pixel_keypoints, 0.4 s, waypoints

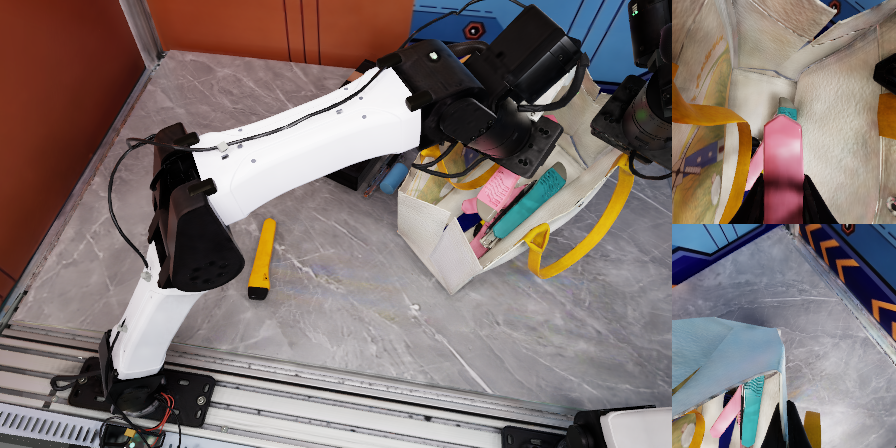R 369 -103 559, 39 4 92, 73 59 -34, 4. L 245 -99 580, 62 5 78, 63 55 -55, 27. Camera 687, 0 -56 -83

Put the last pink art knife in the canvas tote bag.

R824337500791370499805383501 L670397583707422581696411553
